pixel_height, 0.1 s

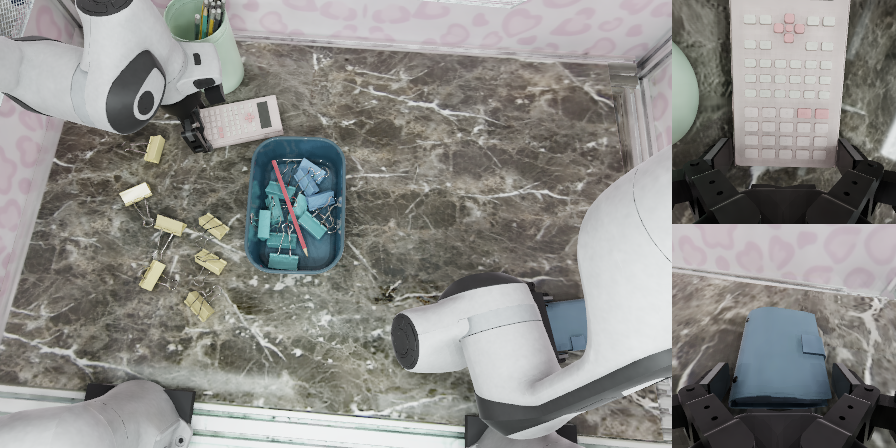R 362 736 33, 84 53 8, 11 -3 -99, 85. L -255 743 406, 6 100 1, 24 0 -97, 85. Camera 754, 0 96 28, 100 0 0

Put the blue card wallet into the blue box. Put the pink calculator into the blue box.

R554327020500499500500 L202128013500500500501
